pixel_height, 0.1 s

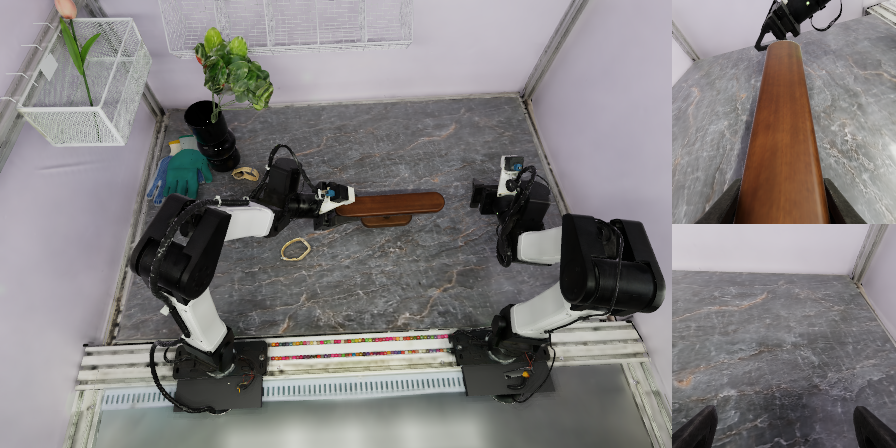R 378 762 506, 3 38 92, 100 -5 -1, 91. L 22 742 425, 92 37 15, 6 26 -96, 50. Camera 841, -2 89 46, 100 2 0

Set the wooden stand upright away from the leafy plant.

R494182080500500500500 L352210095498500500458
